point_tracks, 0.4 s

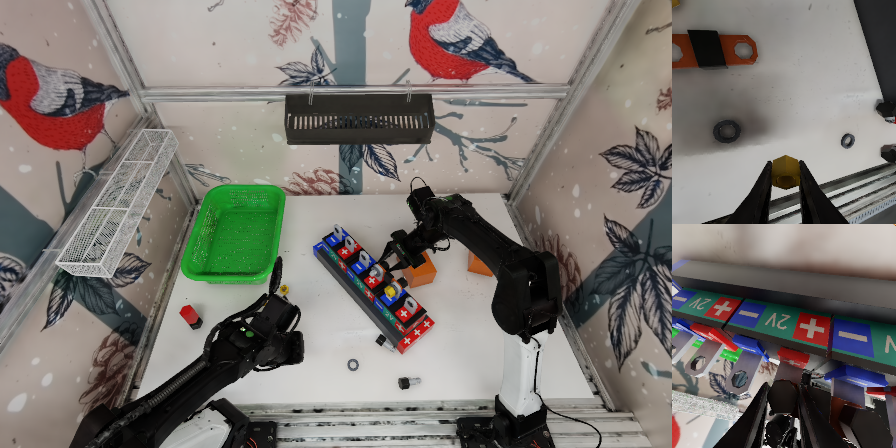R 130 109 881, -63 59 50, 53 80 -27, 26. L -101 309 817, 27 39 88, 96 -19 -21, 24. Camera 887, 0 -64 -77
0: (420.4, 239.7, 0.820)
1: (380.6, 258.2, 0.887)
2: (390.7, 273.0, 0.874)
10: (273.2, 347.6, 0.712)
11: (303.1, 350.1, 0.813)
12: (286.4, 352.1, 0.822)

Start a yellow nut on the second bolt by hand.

0: (419.4, 240.7, 0.820)
1: (382.4, 263.3, 0.883)
2: (386.8, 269.7, 0.877)
10: (281.1, 340.4, 0.716)
11: (314.4, 331.8, 0.816)
12: (308.1, 335.2, 0.823)
